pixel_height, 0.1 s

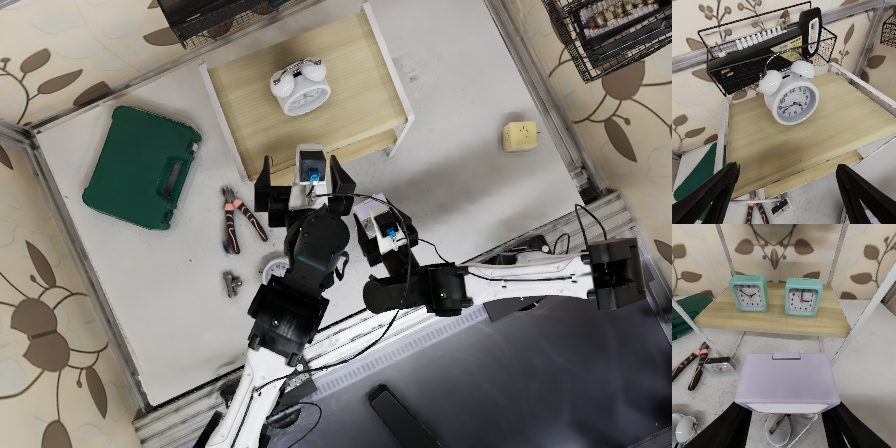R 75 925 73, -40 39 83, 90 0 44, 60. L -49 708 127, -12 44 89, 98 18 4, 94. Camera 1104, 0 100 5, 100 0 0

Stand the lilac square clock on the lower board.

R362194197504506500458 L303188354483518510501
